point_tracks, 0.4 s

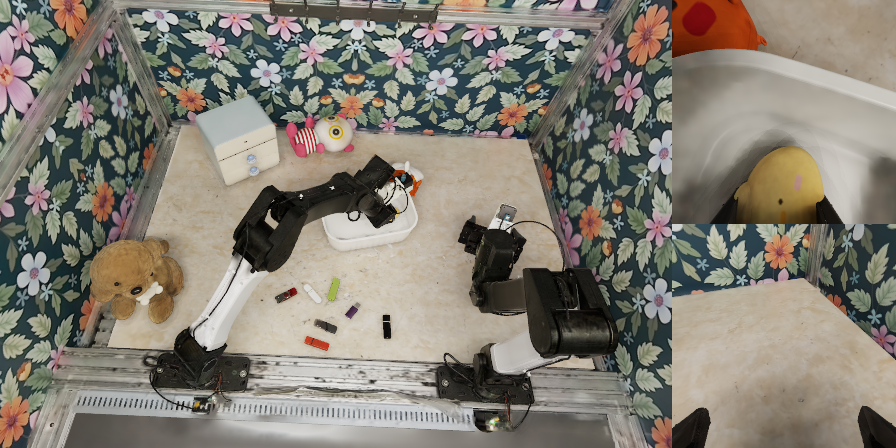R 385 7 1009, 35 -58 74, 93 32 -19, 92. L 137 -28 1116, 46 22 86, 50 73 -46, 40. Camera 944, 2 -54 -84
0: (488.9, 257.8, 0.920)
1: (470.0, 219.4, 1.020)
2: (515.5, 234.0, 0.999)
10: (368.8, 202.1, 1.013)
11: (392.6, 221.8, 1.102)
12: (380.2, 205.8, 1.129)

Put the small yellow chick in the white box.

0: (488.9, 257.8, 0.920)
1: (470.0, 219.4, 1.019)
2: (515.5, 234.0, 0.998)
10: (368.8, 202.3, 1.013)
11: (394.6, 224.6, 1.098)
12: (378.3, 203.5, 1.134)
